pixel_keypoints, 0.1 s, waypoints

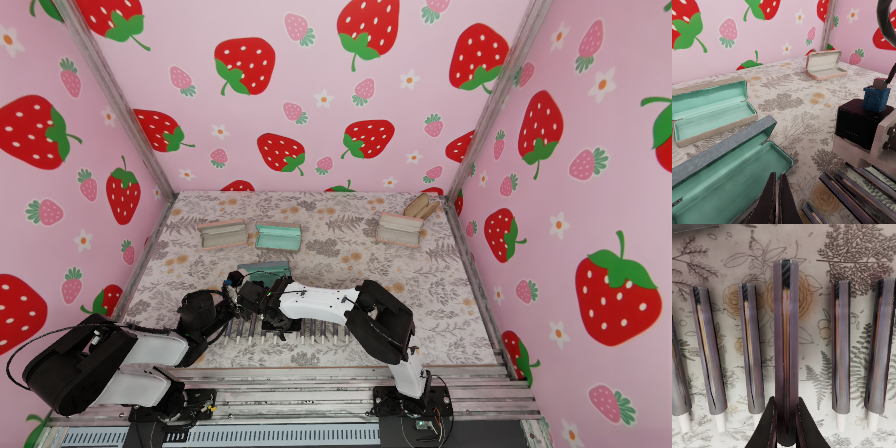R -146 287 862, -6 46 89, 100 5 4, 14. L -221 179 863, 62 -44 65, 77 49 -40, 3. Camera 893, 3 -65 -76

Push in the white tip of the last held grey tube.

R446645527449657523456656522 L388631500428597499420587503
